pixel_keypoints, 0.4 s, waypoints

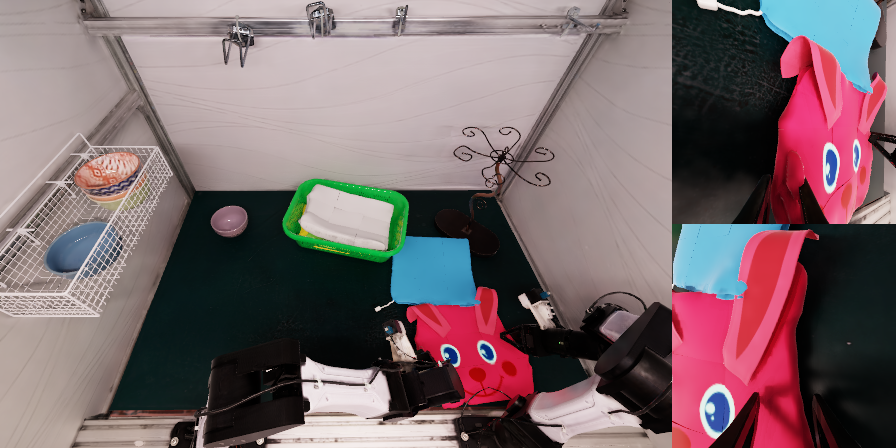R 447 286 762, -48 20 86, 88 12 46, 46. L 196 315 697, 41 2 91, 79 -49 -35, 19. Camera 793, 0 -64 -77

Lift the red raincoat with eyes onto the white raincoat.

R724679505669670516673670489 L575736500588698505580703495
